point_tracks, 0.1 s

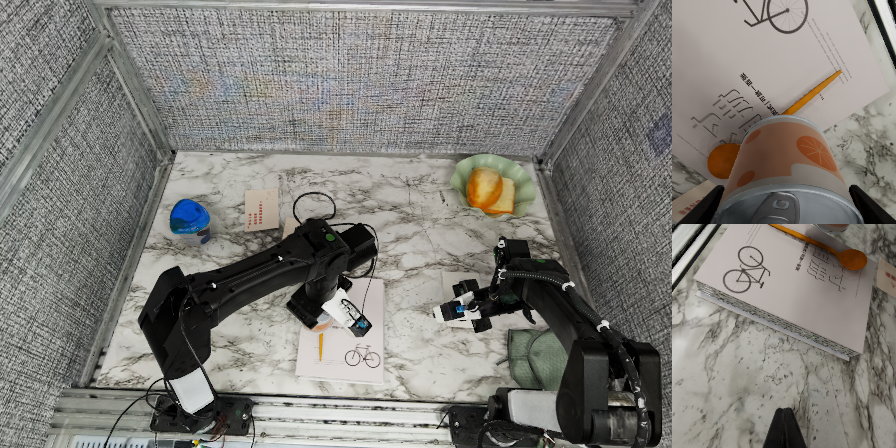R 220 192 863, -74 35 58, -23 -93 28, 0. L -35 175 841, -7 57 82, -65 60 -48, 74. Camera 933, 0 -56 -83
0: (494.0, 300.3, 0.794)
1: (441.2, 318.9, 0.860)
2: (438.4, 309.5, 0.866)
10: (321.4, 282.0, 0.744)
11: (303.2, 324.9, 0.819)
12: (333.7, 293.1, 0.864)

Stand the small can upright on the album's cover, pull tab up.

0: (494.0, 300.2, 0.794)
1: (441.1, 318.8, 0.860)
2: (438.3, 309.4, 0.866)
10: (344.0, 285.2, 0.730)
11: (323.8, 325.5, 0.809)
12: (354.0, 296.4, 0.849)
